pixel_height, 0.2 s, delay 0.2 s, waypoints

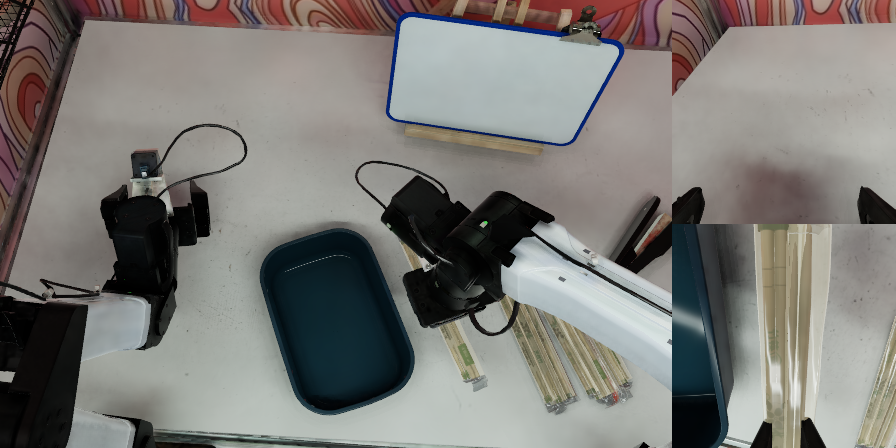R 143 728 223, 0 100 5, 94 -2 34, 19. L -247 764 402, -18 42 89, 98 11 15, 91. Camera 838, 1 91 42, 100 -1 0

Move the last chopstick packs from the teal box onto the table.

R496308106502493503494 L159191074
